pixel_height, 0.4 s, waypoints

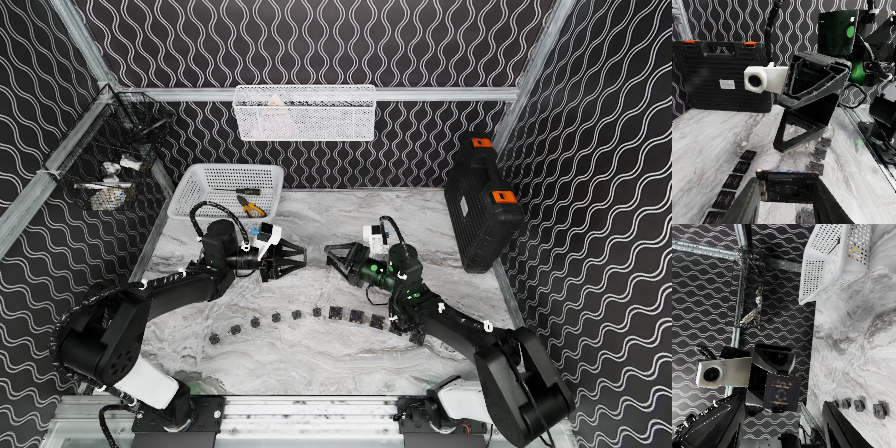R -11 646 425, -88 9 47, 15 98 10, 56. L -87 652 422, 100 6 4, 4 -3 -100, 37. Camera 879, 0 78 63, 100 0 0

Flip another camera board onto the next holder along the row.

R336256194516499458501 L294264209492491521495
